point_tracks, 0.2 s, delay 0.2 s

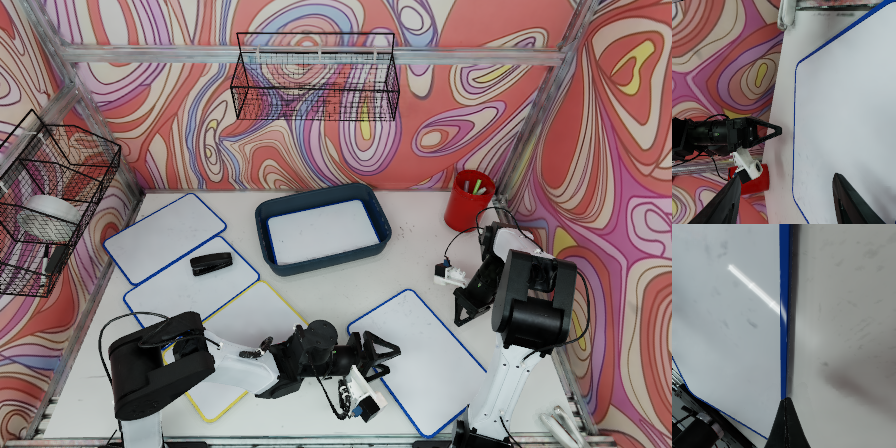R 290 227 912, -32 81 49, 75 -10 65, 0. L 108 278 797, 95 8 32, -26 77 59, 63. Camera 883, 0 -65 -76
0: (485.5, 283.4, 0.853)
1: (457.1, 322.0, 0.906)
2: (461.7, 319.8, 0.919)
10: (333.0, 361.4, 0.759)
11: (381.7, 370.8, 0.822)
12: (395.6, 348.0, 0.773)

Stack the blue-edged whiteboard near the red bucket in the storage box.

0: (484.6, 284.5, 0.853)
1: (456.6, 322.2, 0.909)
2: (461.4, 319.9, 0.922)
10: (346.7, 358.5, 0.767)
11: (385.6, 372.9, 0.841)
12: (404.7, 347.4, 0.804)
